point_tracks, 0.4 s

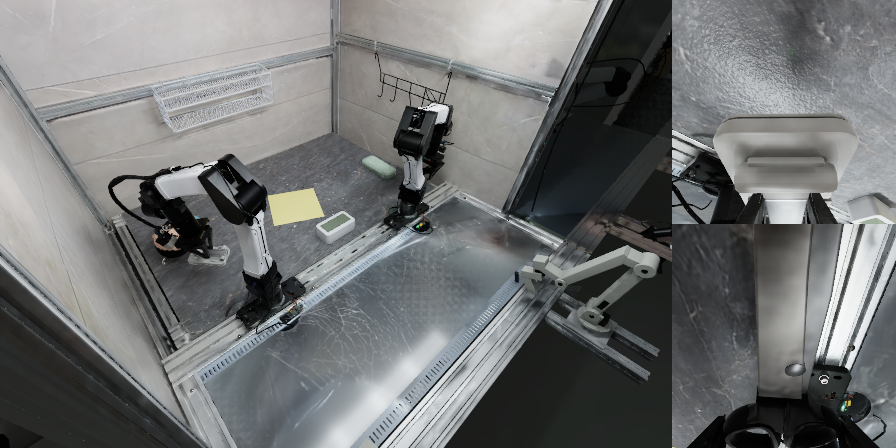R 345 -204 1247, -9 75 66, 71 51 -48, 69. L -383 81 933, 22 71 67, 5 -69 72, 23. Camera 807, 0 -74 -67
0: (431.7, 144.9, 1.168)
1: (413.6, 167.8, 1.269)
2: (432.5, 177.4, 1.226)
10: (185.1, 222.5, 0.853)
11: (209.5, 246.0, 0.948)
12: (204.4, 257.0, 0.917)

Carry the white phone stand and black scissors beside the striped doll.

0: (422.8, 142.7, 1.174)
1: (411.1, 168.5, 1.264)
2: (423.0, 171.0, 1.251)
10: (195.4, 206.7, 0.913)
11: (214.7, 237.7, 0.984)
12: (209.3, 241.3, 0.972)
